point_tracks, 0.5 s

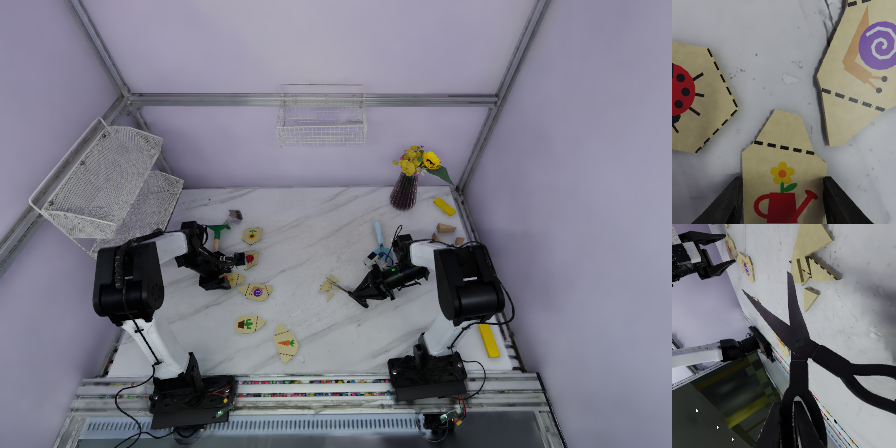R 64 199 880, -86 45 23, 49 65 57, 8. L -349 178 991, 35 53 78, 18 77 -61, 55. Camera 904, 0 -62 -79
0: (396.6, 276.3, 0.853)
1: (356.2, 291.1, 0.872)
2: (360.7, 296.3, 0.889)
10: (201.8, 263.2, 0.898)
11: (226.9, 289.8, 0.968)
12: (227.8, 269.2, 1.014)

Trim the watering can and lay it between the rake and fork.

0: (396.6, 276.4, 0.853)
1: (356.9, 291.9, 0.875)
2: (360.1, 295.6, 0.886)
10: (198.5, 258.7, 0.874)
11: (224.3, 285.8, 0.945)
12: (225.4, 266.6, 0.988)
